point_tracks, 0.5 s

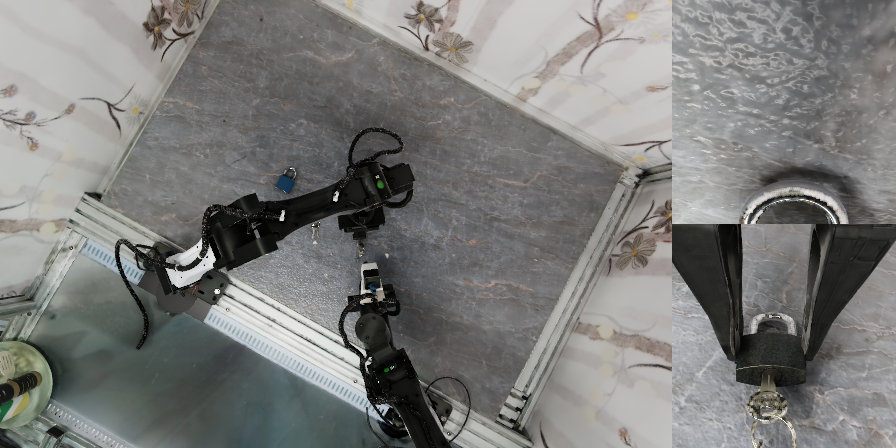R 69 102 852, -10 -82 56, 99 -12 0, 0. L 55 15 894, 1 46 89, 99 -11 5, 31. Camera 920, 1 -5 -100
0: (374.5, 319.1, 0.785)
1: (361.8, 269.0, 0.852)
2: (370.4, 267.9, 0.852)
10: (361.4, 205.1, 0.787)
11: (369.4, 228.9, 0.895)
12: (348.2, 231.3, 0.892)

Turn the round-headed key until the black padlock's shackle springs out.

0: (373.7, 318.5, 0.781)
1: (361.1, 267.4, 0.845)
2: (369.8, 266.4, 0.845)
10: (361.1, 204.3, 0.777)
11: (367.9, 228.4, 0.885)
12: (351.6, 230.3, 0.884)
